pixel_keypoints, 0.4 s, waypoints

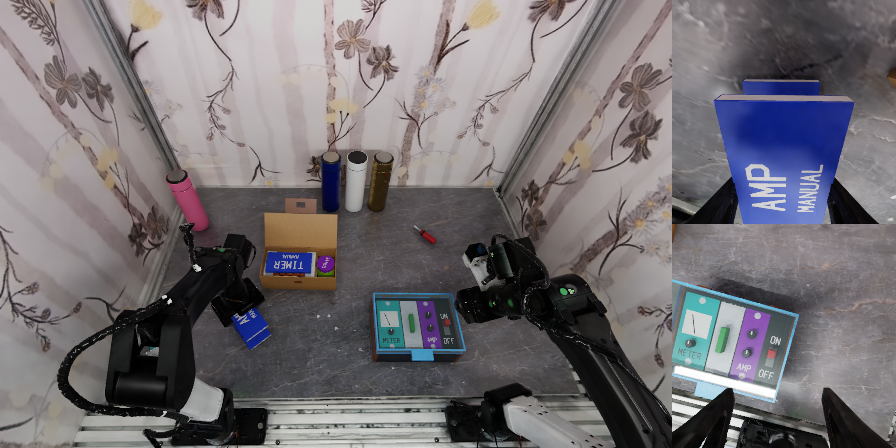R 300 171 729, -12 27 96, 96 -19 18, 68. L -236 229 856, -1 63 77, 76 -50 42, 64. Camera 882, 1 -62 -78

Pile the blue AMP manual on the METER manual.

R669614501618624501654610501 L400606522422625517397651521
